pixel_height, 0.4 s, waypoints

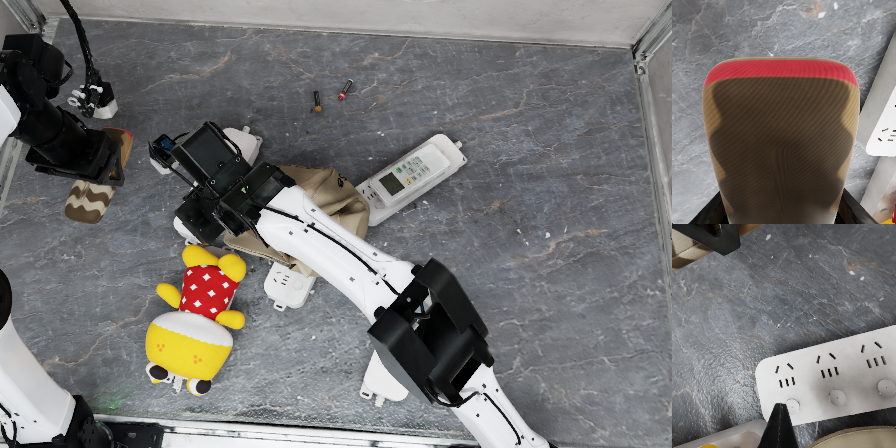R -211 757 301, -55 81 22, 57 17 80, 0. L -362 738 350, 10 100 -2, 97 -10 -23, 62. Camera 841, 0 94 34, 100 0 0

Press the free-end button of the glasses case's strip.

R205217054496501495500 L098175103500500500494
